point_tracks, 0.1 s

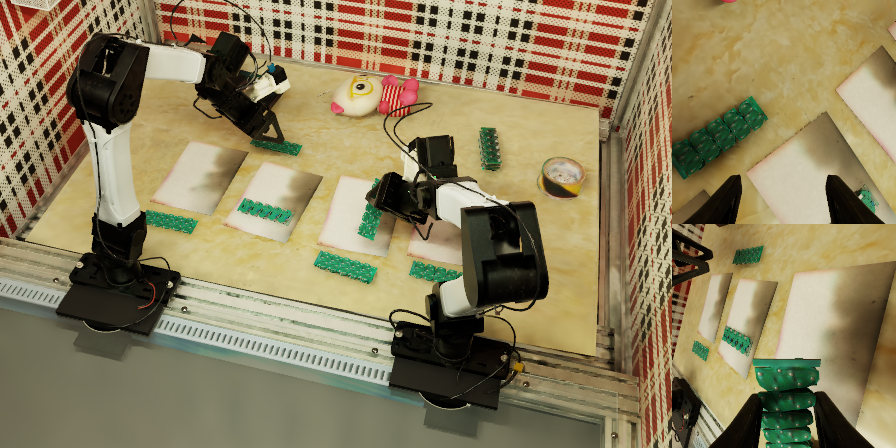R 83 -43 1349, -52 2 85, 80 36 48, 36. L -137 -191 1500, 58 44 68, 53 42 -73, 59. Camera 1068, 0 -68 -73
0: (420.0, 197.7, 1.246)
1: (368.8, 195.3, 1.335)
2: (391.8, 206.4, 1.362)
10: (231.1, 100.4, 1.418)
11: (279.3, 138.9, 1.471)
12: (261.6, 126.4, 1.529)

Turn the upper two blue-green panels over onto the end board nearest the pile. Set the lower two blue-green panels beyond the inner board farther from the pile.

0: (414.0, 182.9, 1.252)
1: (361.7, 167.4, 1.329)
2: (376.2, 180.4, 1.358)
10: (227.2, 99.8, 1.403)
11: (285.1, 126.4, 1.444)
12: (266.0, 122.1, 1.507)
